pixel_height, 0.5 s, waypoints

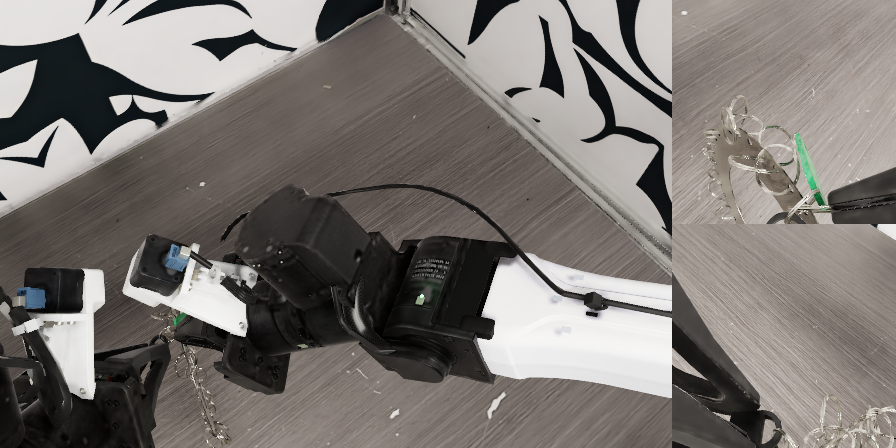R -125 541 211, -80 59 9, 12 2 99, 2. L -160 547 190, 33 59 74, 93 -32 -16, 17. Camera 753, 0 86 50, 100 0 0

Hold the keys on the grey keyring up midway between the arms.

R179324217502504501498 L142356230498497492485
